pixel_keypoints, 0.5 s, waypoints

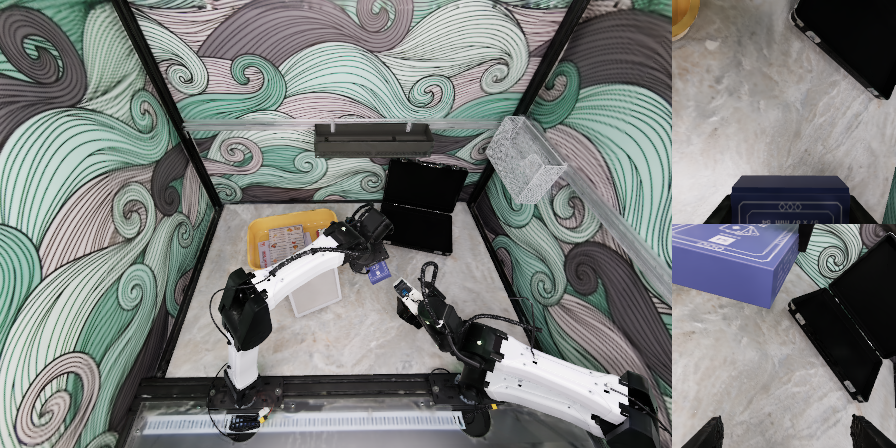R 212 190 776, -21 -38 90, 71 -69 -12, 75. L 106 100 811, 33 25 91, 87 -46 -19, 60. Camera 891, 0 -65 -76

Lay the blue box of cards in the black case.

R566664465533613449567589436 L526539498547541498526556497
